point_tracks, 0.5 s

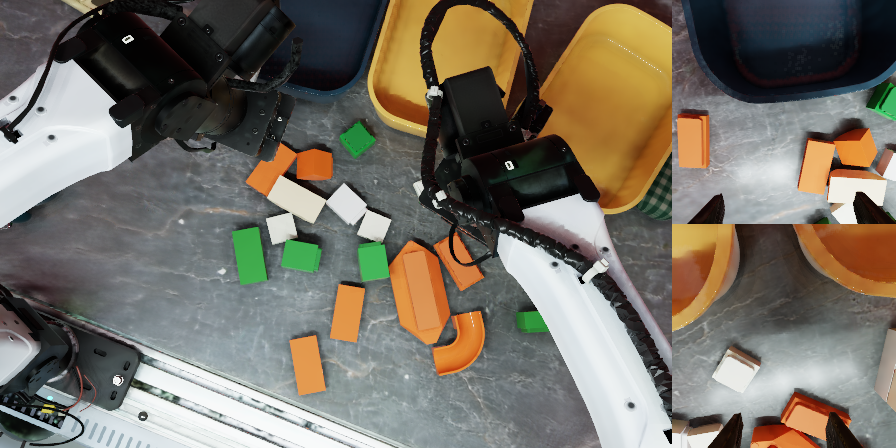R 148 -22 684, 11 2 99, 84 53 -10, 48. L -100 -119 651, 11 -10 99, 92 39 -6, 78. Camera 743, 2 -15 -99
0: (482.8, 197.7, 0.565)
1: (442.5, 188.4, 0.687)
2: (495.1, 220.1, 0.681)
10: (205.6, 101.2, 0.533)
11: (284.0, 129.0, 0.648)
12: (200.2, 94.6, 0.654)

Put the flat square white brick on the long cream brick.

0: (441.8, 179.0, 0.577)
1: (426.5, 156.1, 0.697)
2: (449.8, 210.0, 0.695)
10: (205.6, 101.2, 0.532)
11: (284.2, 129.2, 0.648)
12: (199.7, 94.4, 0.654)
